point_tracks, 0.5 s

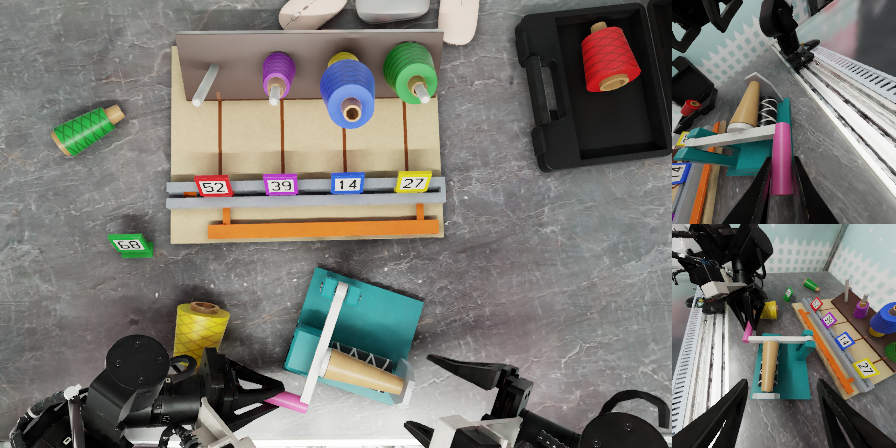R 98 179 519, -82 -28 51, 31 -95 -2, 70. L -81 213 617, 89 11 44, -29 88 37, 19. Camera 719, 3 -10 -99
0: (547.5, 453.7, 0.458)
1: (415.8, 435.1, 0.520)
2: (443.0, 354.3, 0.518)
10: (171.2, 399.2, 0.564)
11: (267.2, 406.5, 0.625)
12: (274.9, 382.6, 0.610)

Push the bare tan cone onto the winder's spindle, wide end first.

0: (547.5, 453.6, 0.458)
1: (415.8, 435.1, 0.520)
2: (443.0, 354.2, 0.518)
10: (172.2, 399.4, 0.568)
11: (267.7, 401.6, 0.630)
12: (273.9, 382.4, 0.617)
